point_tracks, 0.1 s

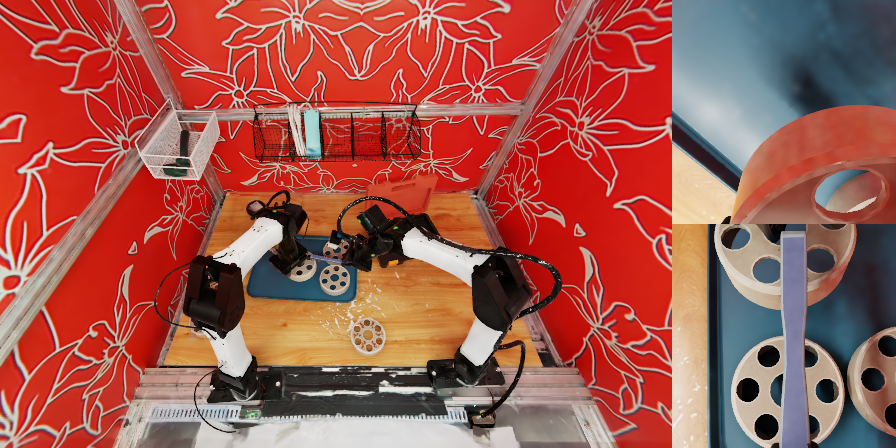R 30 117 845, -61 42 67, 16 -76 63, 12. L -139 146 874, 3 63 78, 69 -58 44, 42. Camera 865, -2 -64 -77
0: (372.5, 247.5, 0.765)
1: (344.8, 266.0, 0.835)
2: (346.2, 257.3, 0.855)
10: (286.3, 248.6, 0.781)
11: (300.0, 263.3, 0.888)
12: (285.4, 275.8, 0.860)

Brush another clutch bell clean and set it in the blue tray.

0: (373.1, 246.6, 0.775)
1: (343.3, 262.7, 0.841)
2: (343.9, 257.3, 0.854)
10: (286.2, 249.0, 0.781)
11: (296.7, 265.6, 0.884)
12: (288.0, 274.4, 0.864)
